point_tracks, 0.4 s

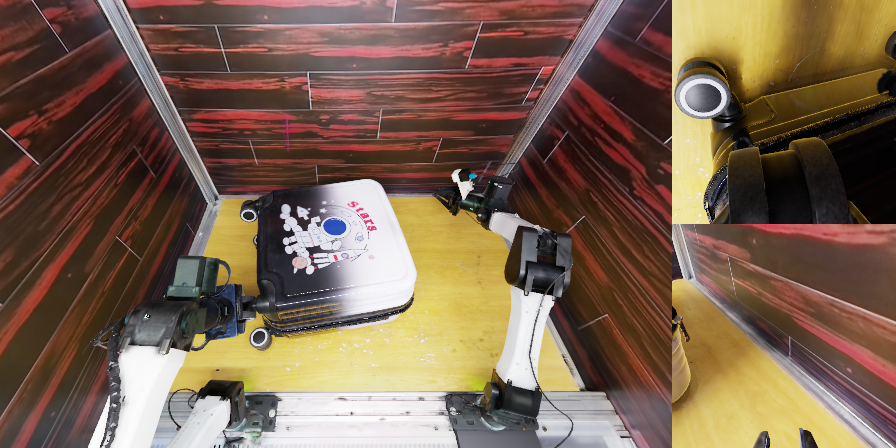R 351 -108 913, -78 -36 52, 61 -61 51, 17. L -220 194 608, 11 23 97, -15 -96 24, 54. Camera 797, -1 -63 -78
0: (473.8, 203.9, 0.851)
1: (435.2, 195.9, 0.904)
2: (439.6, 190.1, 0.922)
10: (210.9, 313.4, 0.492)
11: (239.6, 291.9, 0.617)
12: (241.6, 325.1, 0.599)

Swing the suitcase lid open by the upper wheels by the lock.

0: (473.8, 203.9, 0.851)
1: (435.3, 195.8, 0.904)
2: (439.6, 190.2, 0.922)
10: (190.0, 284.1, 0.427)
11: (223.9, 258.4, 0.545)
12: (226.4, 273.8, 0.548)
